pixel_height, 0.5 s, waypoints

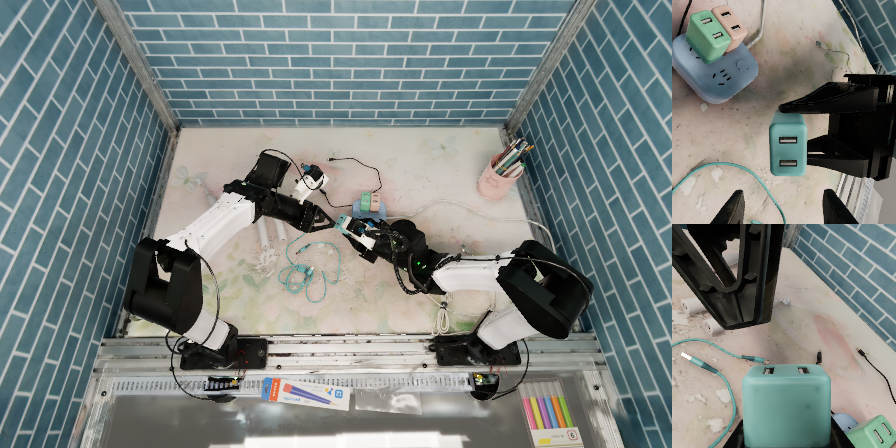R 47 801 437, -71 33 62, 49 -39 77, 41. L -18 762 435, 80 60 6, 50 -60 -63, 47. Camera 930, 1 87 49, 100 -1 0

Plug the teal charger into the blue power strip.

R350227129504503504459 L327219164502498500499
